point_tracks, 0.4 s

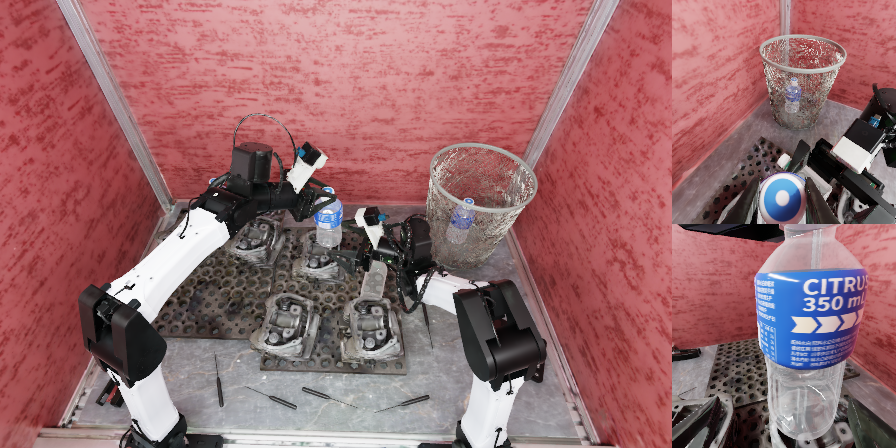R 8 35 846, -94 -23 24, 33 -68 65, 89. L -18 -66 773, 83 -9 55, 47 65 -60, 29. Camera 882, 0 -67 -74
0: (389.5, 251.5, 0.817)
1: (331.6, 256.2, 0.810)
2: (346.8, 223.0, 0.881)
10: (276.1, 195.9, 0.707)
11: (332.8, 200.3, 0.758)
12: (322.5, 186.7, 0.788)

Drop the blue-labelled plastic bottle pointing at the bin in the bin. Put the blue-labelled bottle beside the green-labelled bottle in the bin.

0: (376.5, 244.3, 0.825)
1: (318.9, 246.2, 0.823)
2: (337.4, 214.3, 0.892)
10: (276.2, 195.8, 0.707)
11: (331.2, 198.0, 0.763)
12: (324.1, 188.6, 0.783)
